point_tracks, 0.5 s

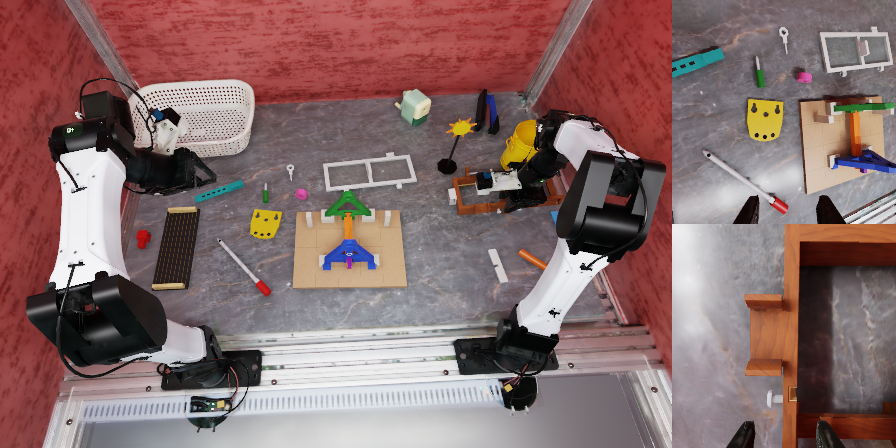R 410 -52 908, -15 49 86, -2 -87 49, 32. L -256 -85 728, 45 6 89, 89 -15 -44, 33. Camera 831, -2 -49 -87
0: (537.1, 172.2, 0.805)
1: (509.3, 211.7, 0.896)
2: (504.1, 193.3, 0.921)
10: (147.7, 167.9, 0.621)
11: (213.4, 176.9, 0.717)
12: (193.3, 182.3, 0.740)

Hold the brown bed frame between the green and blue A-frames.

0: (533.6, 173.9, 0.814)
1: (506.4, 212.7, 0.905)
2: (501.4, 194.2, 0.930)
10: (147.4, 167.9, 0.621)
11: (213.4, 176.8, 0.717)
12: (193.0, 182.3, 0.740)
